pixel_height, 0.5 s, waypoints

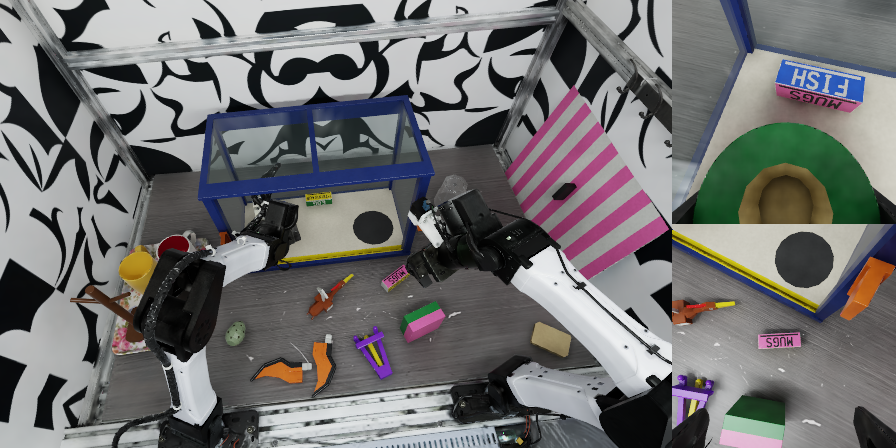R 171 679 370, -30 87 40, 81 1 58, 95. L -199 827 533, -26 71 66, 93 0 37, 86. Camera 889, -2 83 56, 100 3 0

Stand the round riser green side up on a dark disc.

R428257210500500500501 L270234048503500502459
